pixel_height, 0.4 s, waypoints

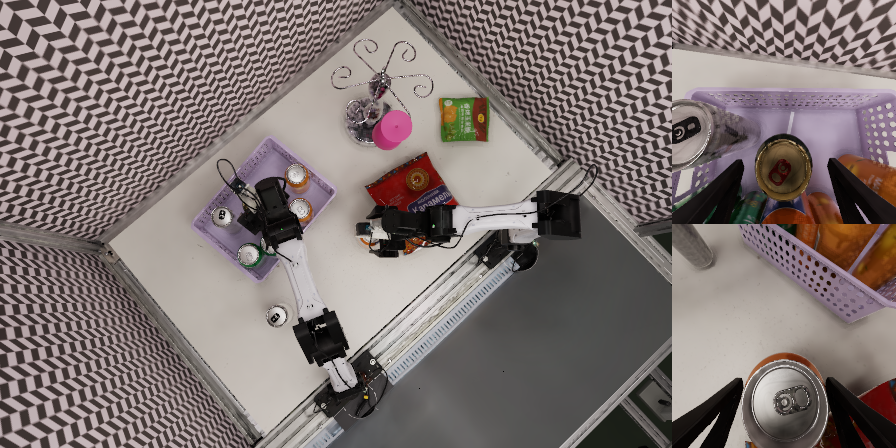R 98 1296 152, -61 79 -4, -7 0 100, 84. L -213 1256 232, -51 77 38, 61 1 79, 84. Camera 1382, 0 99 14, 100 0 0

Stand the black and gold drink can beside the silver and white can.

R371234092500499502501 L255203103500502499501
